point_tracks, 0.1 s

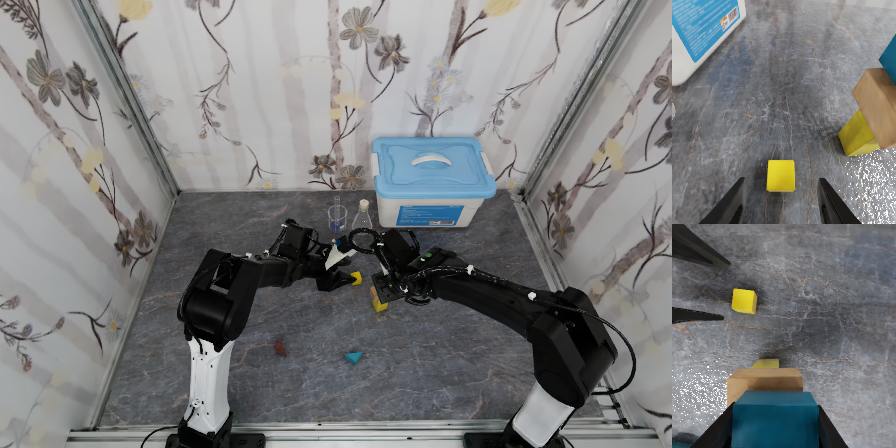R 129 147 902, -10 24 97, 94 -29 17, 50. L 34 125 992, 84 17 52, 23 75 -62, 52. Camera 905, 0 -63 -77
0: (403.2, 280.7, 0.786)
1: (376.3, 290.0, 0.896)
2: (403.0, 280.8, 0.908)
10: (309.1, 266.1, 0.929)
11: (352.4, 282.7, 0.969)
12: (345.4, 260.3, 1.014)

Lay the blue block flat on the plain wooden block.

0: (402.6, 278.1, 0.776)
1: (373.2, 285.4, 0.885)
2: (397.5, 277.1, 0.899)
10: (309.1, 266.1, 0.929)
11: (352.3, 282.7, 0.970)
12: (345.5, 260.5, 1.014)
